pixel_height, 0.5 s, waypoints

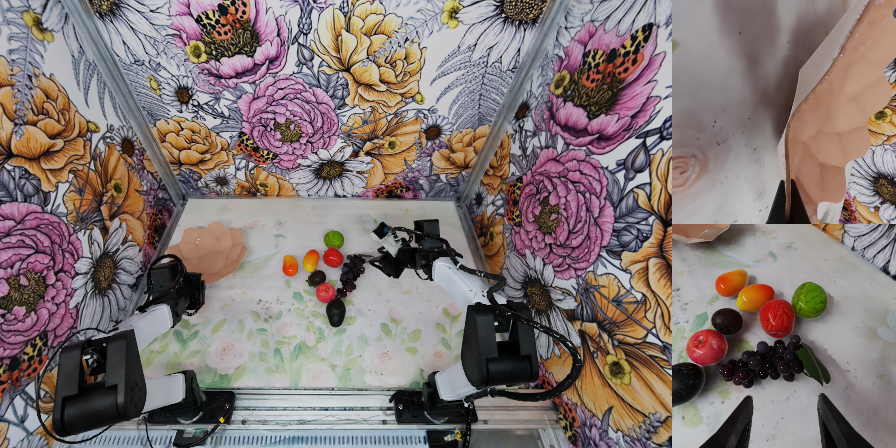R 135 742 497, -65 62 44, 57 1 82, 48. L -399 830 453, -2 71 71, 3 -71 71, 3. Camera 893, 1 77 64, 100 -2 0

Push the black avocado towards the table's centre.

R377257151499500501499 L204282064501505496497
